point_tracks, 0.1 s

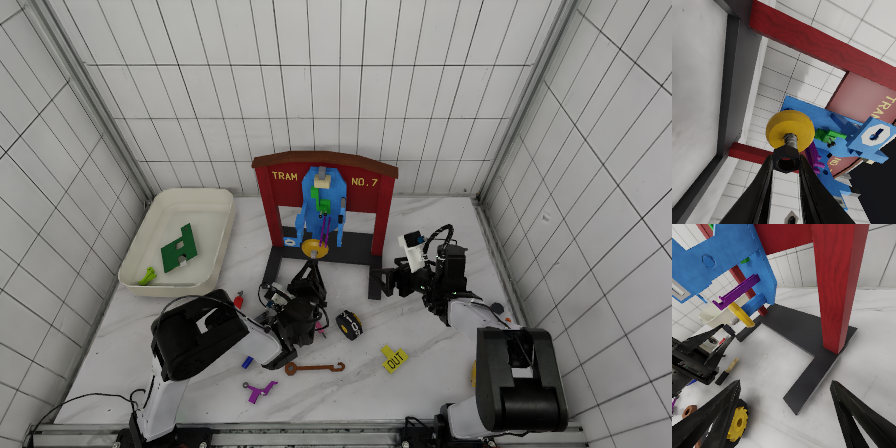R 130 111 892, -69 -21 70, 73 -23 65, 92. L -61 112 900, 9 -75 65, -35 -64 -69, 25. Camera 880, 0 -64 -76
0: (428.2, 283.0, 0.809)
1: (372.7, 274.7, 0.856)
2: (400.5, 261.2, 0.929)
10: (305.4, 310.5, 0.822)
11: (308.8, 262.7, 0.884)
12: (315.7, 272.5, 0.915)

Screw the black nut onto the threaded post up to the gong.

0: (428.1, 283.1, 0.809)
1: (372.6, 274.7, 0.856)
2: (400.5, 261.2, 0.929)
10: (305.1, 310.1, 0.818)
11: (310.1, 264.7, 0.888)
12: (313.3, 268.9, 0.902)
